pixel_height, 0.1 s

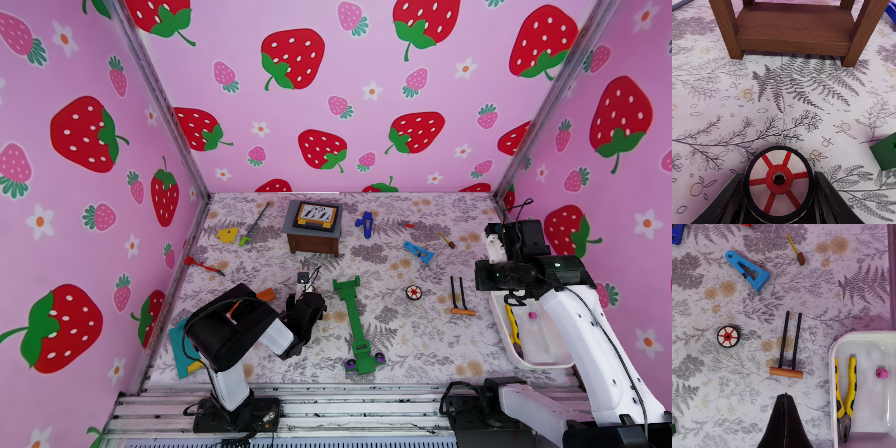R 355 666 384, 0 87 49, 100 -1 1, 0. L -96 871 441, 0 53 85, 100 1 -1, 49. Camera 885, -1 77 64, 100 1 0

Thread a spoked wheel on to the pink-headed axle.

L307292020503498499456
